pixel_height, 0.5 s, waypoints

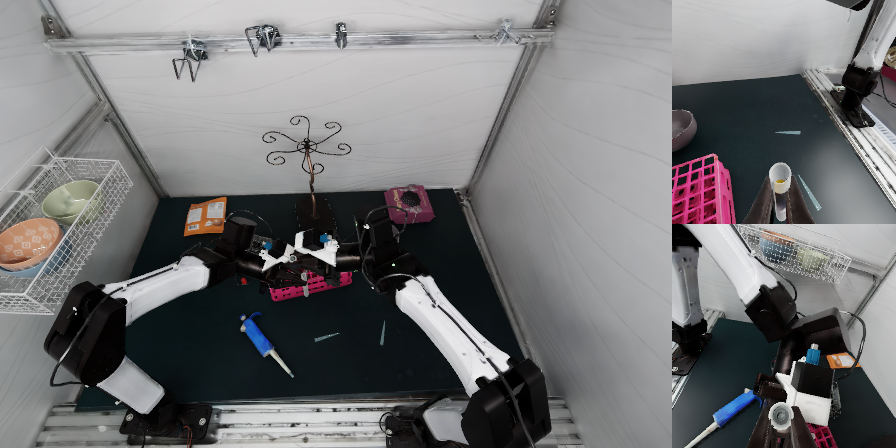R -90 560 372, -96 24 11, 5 -25 97, 15. L -92 680 395, 94 28 -17, -18 -1 -98, 11. Camera 876, -1 77 64, 100 1 0

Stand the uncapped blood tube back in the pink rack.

R299262293493499500485 L301284183498499502489
